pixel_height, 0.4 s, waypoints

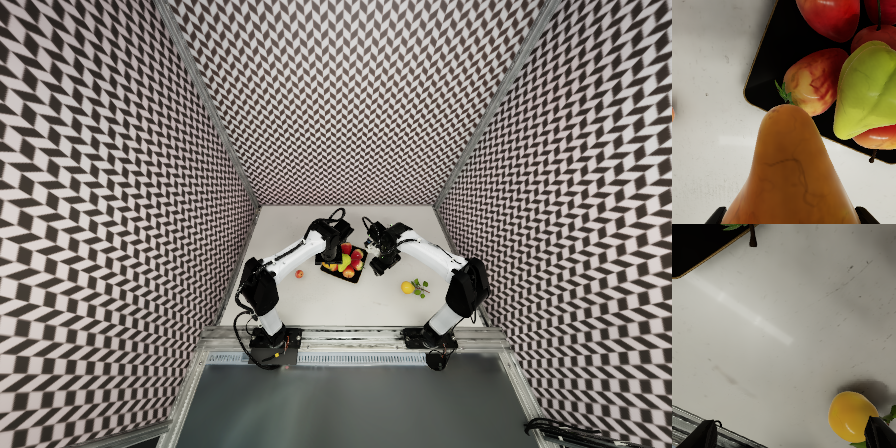R 195 750 358, 2 100 -4, 79 1 61, 69. L -36 723 379, -2 99 15, 100 2 4, 60. Camera 882, -1 78 63, 100 1 0

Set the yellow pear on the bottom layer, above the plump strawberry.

R409278117503440503499 L349250177513438494497
